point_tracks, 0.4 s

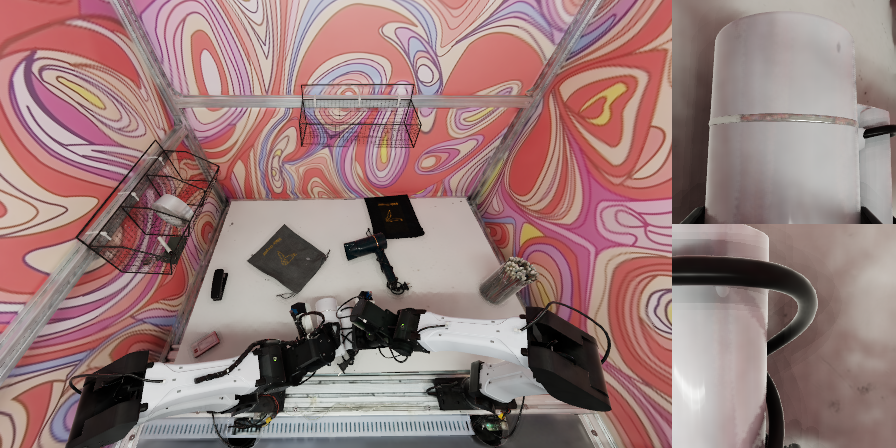R 60 335 712, -42 45 79, 91 15 40, 0. L -24 310 704, 39 -7 92, 78 -50 -37, 65. Camera 799, -1 -64 -77
0: (378.8, 333.5, 0.617)
1: (353.2, 337.4, 0.708)
2: (359.1, 337.2, 0.716)
10: (306.9, 353.4, 0.594)
11: (339.0, 325.2, 0.688)
12: (316.8, 335.0, 0.720)

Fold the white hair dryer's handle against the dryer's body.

0: (392.8, 328.4, 0.609)
1: (363.1, 332.6, 0.697)
2: (368.8, 332.5, 0.706)
10: (312.9, 351.7, 0.599)
11: (339.0, 326.0, 0.703)
12: (319.1, 333.6, 0.723)
